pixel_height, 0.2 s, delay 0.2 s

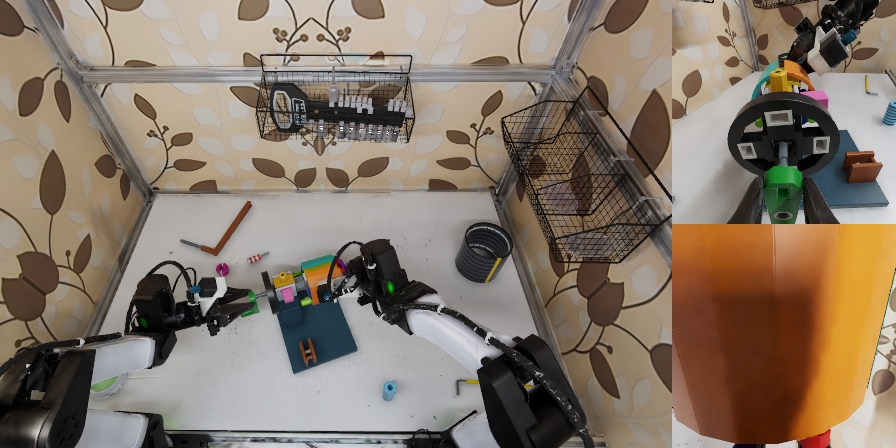R 23 750 470, -39 61 69, -19 -78 59, 20. L -209 746 393, 93 15 35, 34 10 -94, 26. Camera 901, -1 78 63, 100 2 0

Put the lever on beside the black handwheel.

R349271152499496503480 L253296156501500500474
